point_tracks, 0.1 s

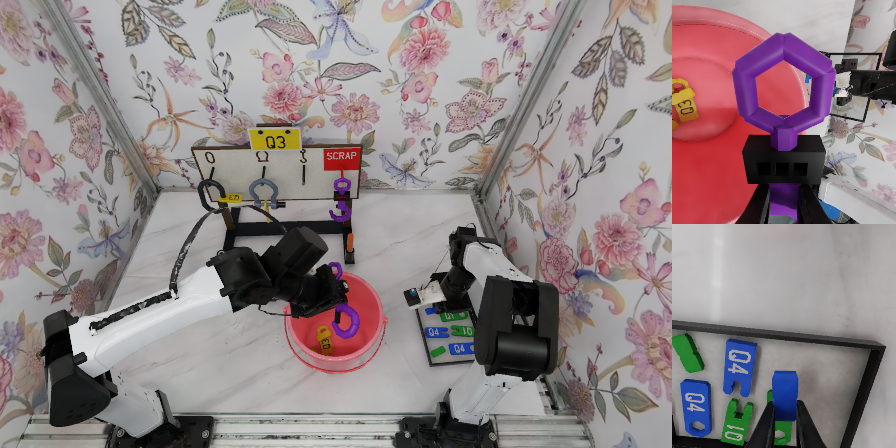R 263 215 893, -14 66 74, -19 -75 63, 15. L 4 153 699, 61 35 71, 76 -51 -40, 20. Camera 880, 1 -64 -77
0: (457.1, 282.6, 0.804)
1: (441.3, 314.0, 0.882)
2: (436.1, 301.7, 0.904)
10: (296.7, 287.1, 0.613)
11: (345.7, 295.9, 0.691)
12: (330.5, 304.3, 0.707)

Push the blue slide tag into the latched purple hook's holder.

0: (457.6, 281.0, 0.787)
1: (438.6, 309.4, 0.871)
2: (435.5, 302.2, 0.883)
10: (290.7, 284.9, 0.615)
11: (338.5, 295.9, 0.693)
12: (331.1, 299.8, 0.702)
